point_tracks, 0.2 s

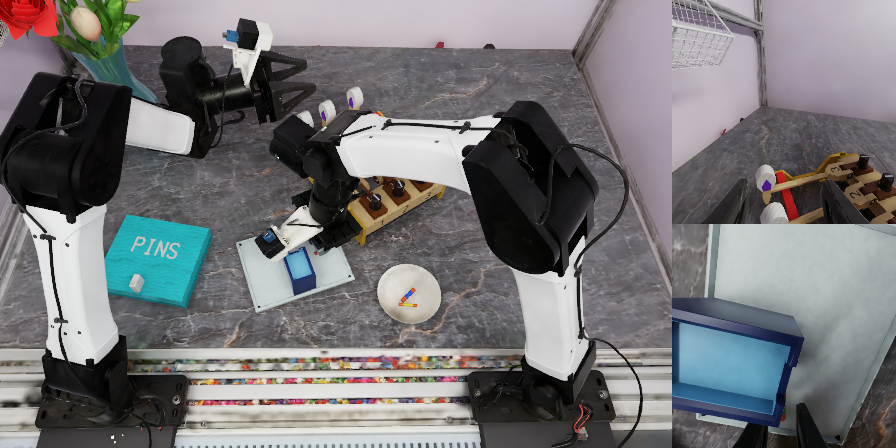R -28 33 764, -16 58 80, -56 -72 41, 19. L -54 -239 745, 96 -25 13, 28 82 -49, 50. Camera 709, 1 -51 -86
0: (329.8, 199.3, 0.668)
1: (325.7, 252.7, 0.756)
2: (313.1, 235.6, 0.772)
10: (230.1, 93.1, 0.730)
11: (308.4, 92.0, 0.728)
12: (298.0, 63.4, 0.762)

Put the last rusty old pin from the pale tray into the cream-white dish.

0: (330.4, 202.2, 0.677)
1: (326.2, 254.3, 0.766)
2: (314.1, 237.6, 0.781)
10: (230.1, 93.1, 0.730)
11: (308.5, 92.3, 0.728)
12: (298.0, 63.5, 0.762)
